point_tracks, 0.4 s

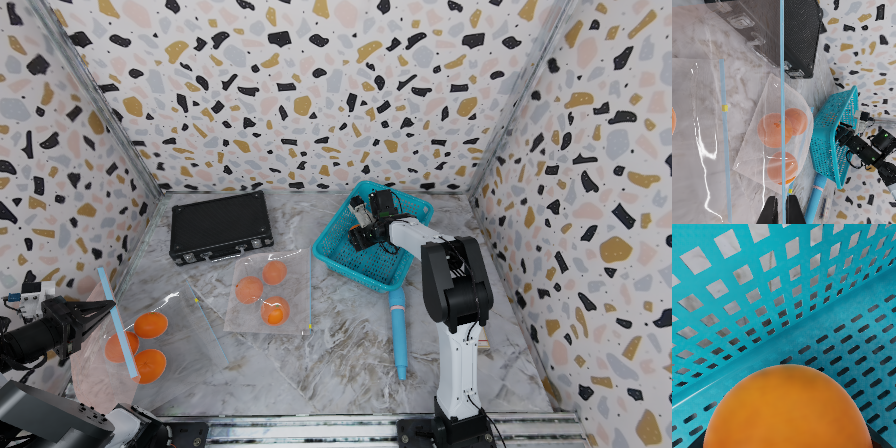R 78 37 944, -32 14 94, 85 -39 35, 70. L -454 164 597, 43 -26 86, 42 -79 -45, 3. Camera 792, 2 -64 -77
0: (378.0, 231.5, 0.831)
1: (348.7, 241.9, 0.928)
2: (372.4, 230.2, 0.960)
10: (27.4, 342.9, 0.494)
11: (107.6, 302.7, 0.592)
12: (106.6, 310.4, 0.602)

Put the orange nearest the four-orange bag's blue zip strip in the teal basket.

0: (379.7, 232.9, 0.834)
1: (348.5, 244.2, 0.929)
2: (375.9, 231.0, 0.965)
10: (27.3, 342.8, 0.494)
11: (107.5, 303.2, 0.593)
12: (106.6, 309.8, 0.602)
